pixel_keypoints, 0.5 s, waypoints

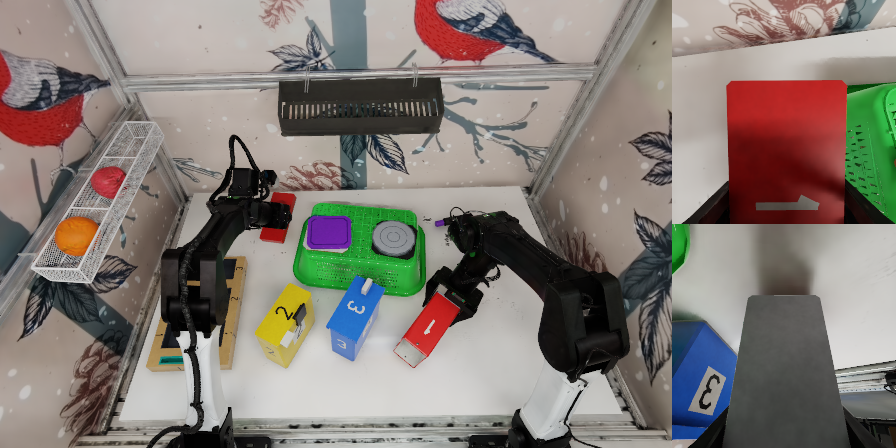R 234 199 836, -38 79 49, 76 57 -31, 62. L -164 -22 1041, 29 4 96, 95 10 -29, 68. Camera 894, -3 -63 -78

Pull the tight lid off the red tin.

R630589512596644491613661501 L422495567439514571424514548
